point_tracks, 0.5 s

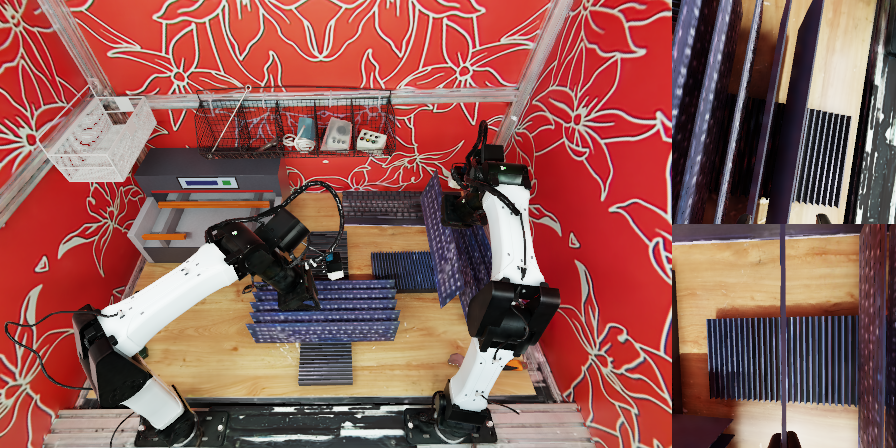R 279 -5 815, -16 32 94, 99 11 13, 2. L -49 166 713, 51 58 63, 17 65 -74, 27. Camera 873, -2 -64 -76
0: (474.0, 204.2, 0.703)
1: (443.2, 221.6, 0.814)
2: (451.6, 222.6, 0.817)
10: (279.7, 273.1, 0.638)
11: (315.1, 308.9, 0.696)
12: (312.6, 291.4, 0.730)

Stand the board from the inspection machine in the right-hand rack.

0: (469.0, 215.0, 0.749)
1: (448.8, 231.7, 0.862)
2: (456.4, 231.5, 0.862)
10: (294.8, 284.7, 0.634)
11: (319.3, 319.7, 0.706)
12: (319.7, 299.4, 0.736)
